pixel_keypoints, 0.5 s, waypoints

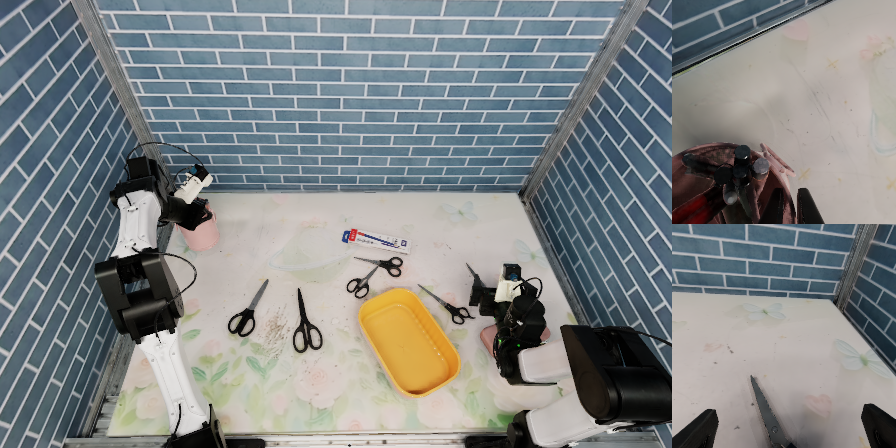R 396 138 919, 14 -59 79, 99 1 -17, 88. L -336 -23 967, 38 10 92, 85 36 -39, 8. Camera 887, 2 -64 -77

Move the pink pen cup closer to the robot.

L348504414377504439368503430
